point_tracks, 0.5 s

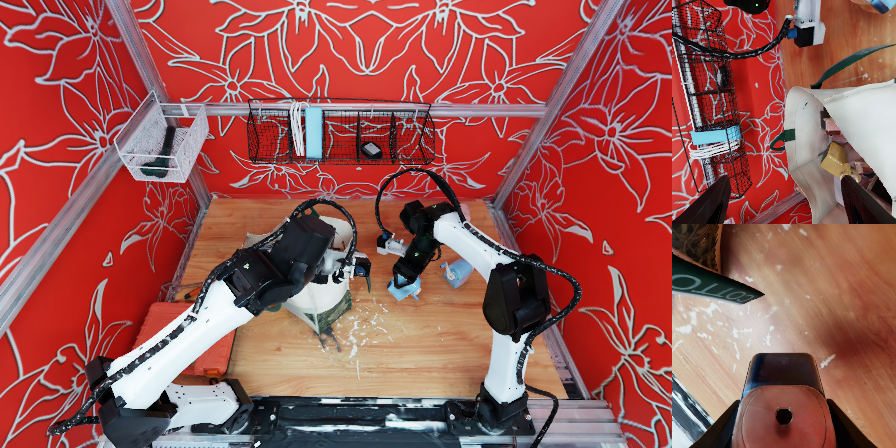R 190 156 878, -25 73 64, 58 -42 70, 57. L -24 45 677, 28 -22 93, -13 96 26, 78. Camera 880, 0 -65 -76
0: (420.6, 250.3, 0.801)
1: (396.9, 286.4, 0.851)
2: (408.5, 271.8, 0.904)
10: (304.6, 263.3, 0.565)
11: (322.4, 265.3, 0.690)
12: (327.8, 223.4, 0.664)

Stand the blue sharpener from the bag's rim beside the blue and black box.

0: (415.3, 242.4, 0.831)
1: (409.3, 275.1, 0.901)
2: (411.1, 265.6, 0.926)
10: (295.4, 236.4, 0.610)
11: (313.4, 247.2, 0.733)
12: (301.8, 207.8, 0.724)
